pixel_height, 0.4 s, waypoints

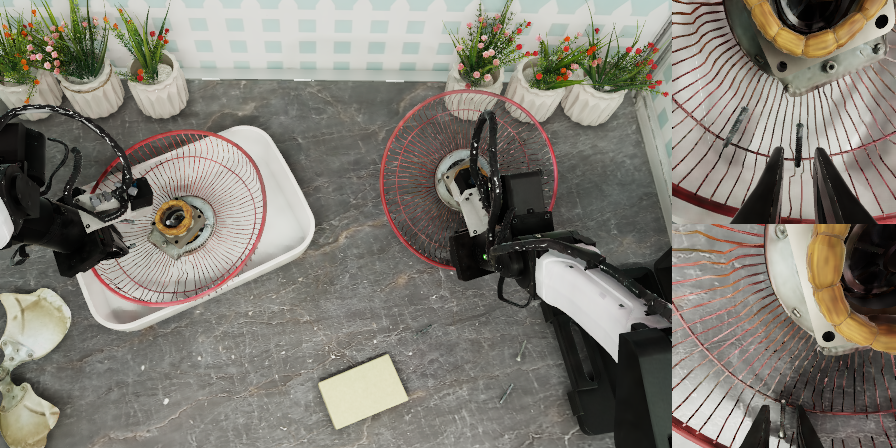R 208 841 367, -22 88 43, 94 8 33, 18. L -289 788 341, 36 92 18, 43 1 -90, 18. Camera 867, 2 90 43, 100 -2 0

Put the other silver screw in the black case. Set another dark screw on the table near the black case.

R463248022501500501499 L118249070499498499501
